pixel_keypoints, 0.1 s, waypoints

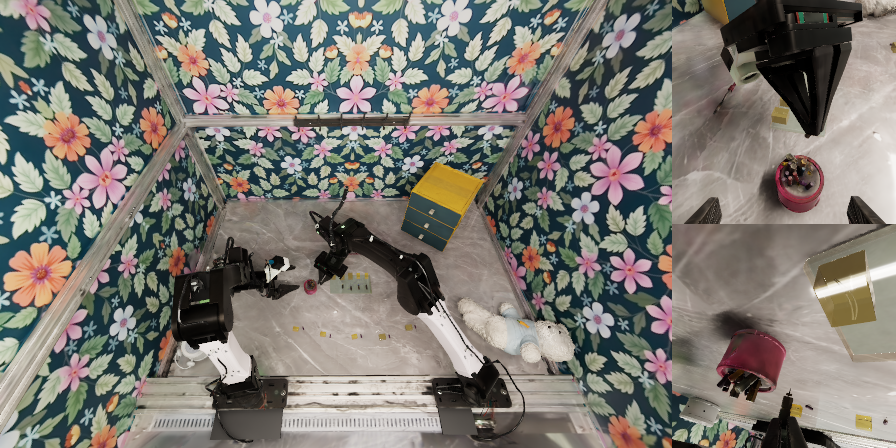R -49 194 925, -43 77 48, 83 54 -12, 3. L -141 177 906, 90 2 44, 26 78 -57, 69. Camera 906, -1 -63 -78

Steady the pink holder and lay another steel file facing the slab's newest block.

R501546469486578489489580492 L417585475457601488449564500
